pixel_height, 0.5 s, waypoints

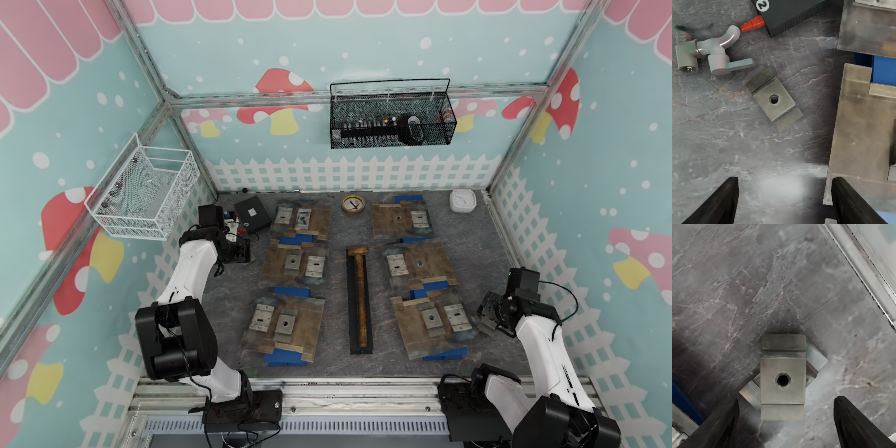R 439 824 302, 26 91 33, 81 -2 -59, 67. L -320 766 471, -1 91 41, 100 0 4, 67. Camera 906, -2 80 61, 100 2 0

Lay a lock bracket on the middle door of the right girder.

R492319033492502507500 L237255139500500500501
